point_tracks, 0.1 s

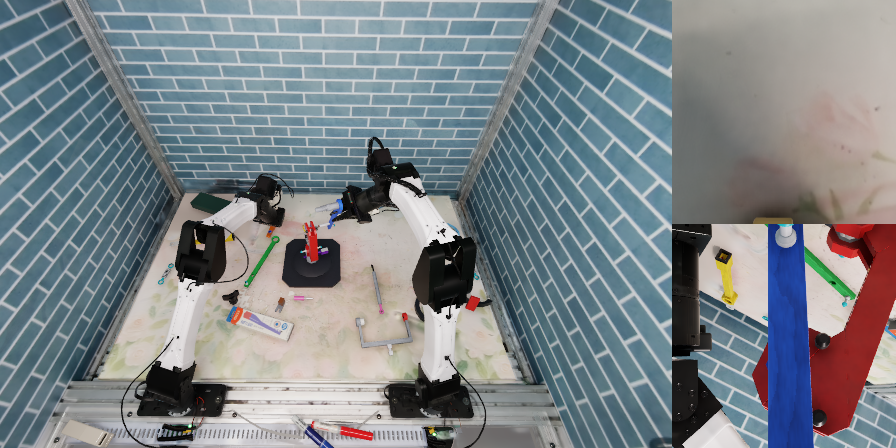R -1 -22 833, -78 36 51, 28 93 -23, 13. L -224 -15 1118, 9 20 98, 98 17 -12, 37. Camera 861, 1 -65 -76
0: (371.6, 198.7, 0.771)
1: (333.8, 210.7, 0.837)
2: (337.2, 221.8, 0.829)
10: (265.8, 212.5, 1.000)
11: (283.3, 221.4, 1.114)
12: (268.7, 218.8, 1.121)

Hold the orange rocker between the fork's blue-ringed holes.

0: (371.7, 198.8, 0.771)
1: (334.5, 213.0, 0.835)
2: (336.5, 219.6, 0.831)
10: (265.1, 212.9, 1.002)
11: (282.7, 221.5, 1.116)
12: (268.0, 219.0, 1.123)
